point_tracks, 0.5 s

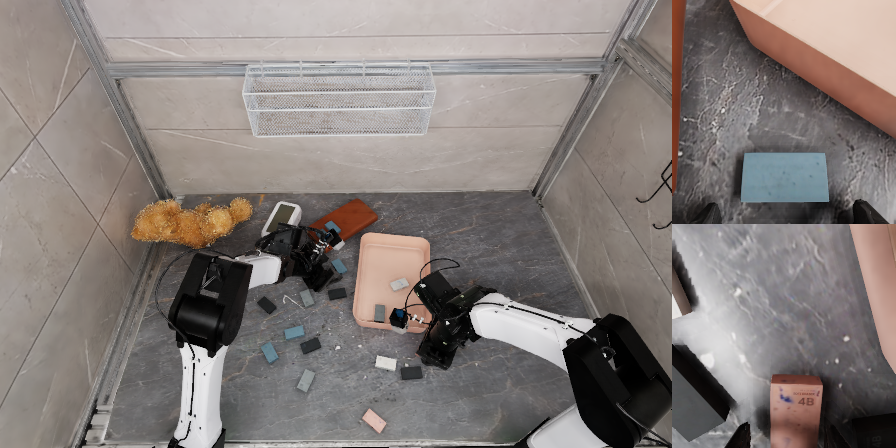R 211 291 881, -12 60 79, 49 -65 57, 37. L -15 118 1040, 66 16 74, 50 64 -59, 65. Camera 885, -1 -65 -76
0: (448.4, 333.1, 0.786)
1: (425.5, 364.6, 0.864)
2: (434.6, 343.0, 0.897)
10: (297.5, 264.8, 0.952)
11: (338.6, 280.0, 1.016)
12: (322.8, 257.6, 1.065)

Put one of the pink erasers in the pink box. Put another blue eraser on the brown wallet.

0: (446.0, 333.9, 0.794)
1: (422.9, 364.1, 0.874)
2: (432.4, 343.0, 0.906)
10: (302.8, 262.2, 0.959)
11: (343.1, 276.5, 1.025)
12: (326.8, 254.4, 1.073)
